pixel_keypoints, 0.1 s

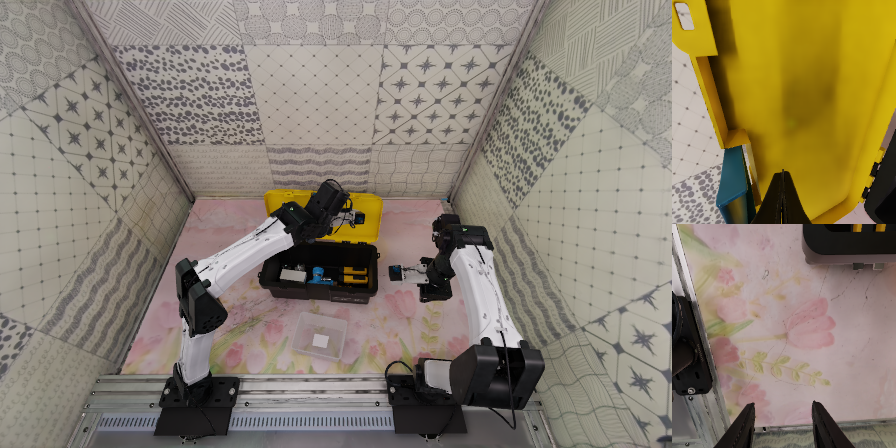R 233 182 732, -14 62 77, 9 -77 64, 42. L -36 -46 808, 4 -27 96, -9 96 28, 2. Camera 882, 0 -64 -77

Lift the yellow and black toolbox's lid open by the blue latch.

R605568500588615503585587496 L485488495491479496491463492
